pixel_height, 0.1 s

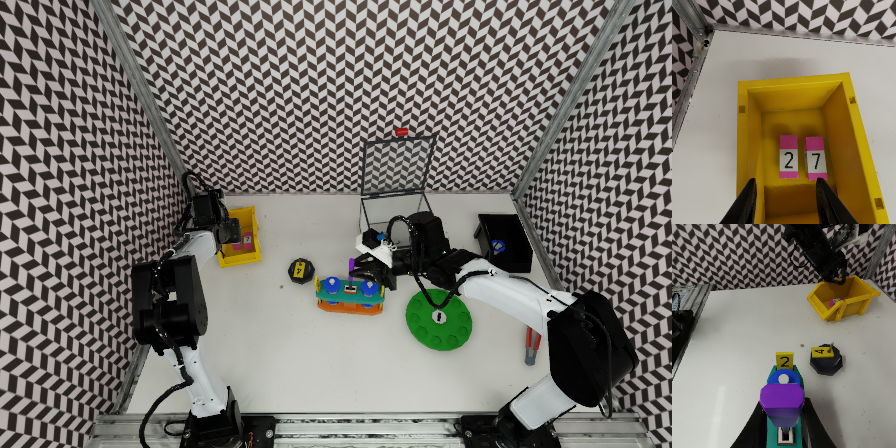R 38 674 418, -92 39 10, 11 0 99, 21. L -324 777 617, -9 72 68, 99 0 13, 42. Camera 886, -1 77 63, 100 1 0

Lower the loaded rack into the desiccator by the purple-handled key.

R356265228500500500484 L228230109500500500499
